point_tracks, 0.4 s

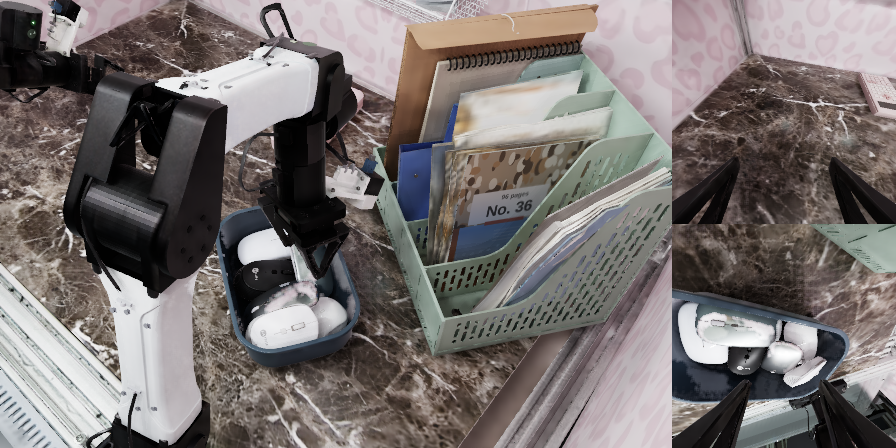R -41 37 737, 0 81 59, 55 50 -67, 68. L -440 -290 1065, 41 -26 87, 90 30 -33, 89. Camera 691, 1 -66 -75
0: (300.8, 172.1, 0.666)
1: (287.0, 235.2, 0.766)
2: (322.0, 271.4, 0.707)
10: (43.3, 68.9, 0.960)
11: (121.4, 73.5, 1.046)
12: (76.7, 61.4, 1.083)

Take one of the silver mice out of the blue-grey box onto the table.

0: (296.4, 190.4, 0.683)
1: (282.9, 251.1, 0.782)
2: (317.0, 287.2, 0.722)
10: (43.3, 68.9, 0.960)
11: (121.4, 73.4, 1.046)
12: (76.7, 61.3, 1.083)
